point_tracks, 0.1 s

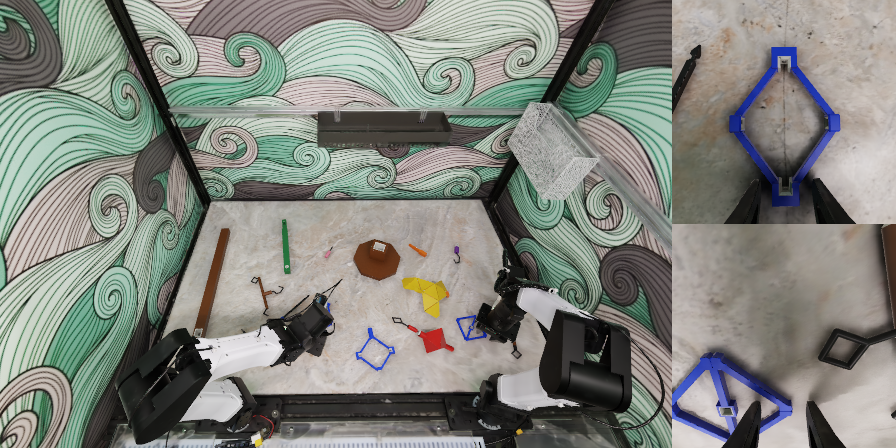R 428 315 872, -2 66 75, 82 44 -37, 33. L -63 312 870, 17 22 96, 93 29 -23, 39. Camera 876, 1 -65 -76
0: (503.7, 316.0, 0.782)
1: (476.6, 328.9, 0.882)
2: (495.1, 339.6, 0.862)
10: (302.4, 339.2, 0.755)
11: (323.6, 337.1, 0.863)
12: (304.7, 329.4, 0.877)

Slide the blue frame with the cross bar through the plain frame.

0: (503.6, 316.6, 0.782)
1: (482.2, 332.8, 0.876)
2: (489.2, 336.8, 0.869)
10: (302.4, 339.7, 0.754)
11: (317.0, 335.4, 0.867)
12: (310.7, 332.7, 0.871)
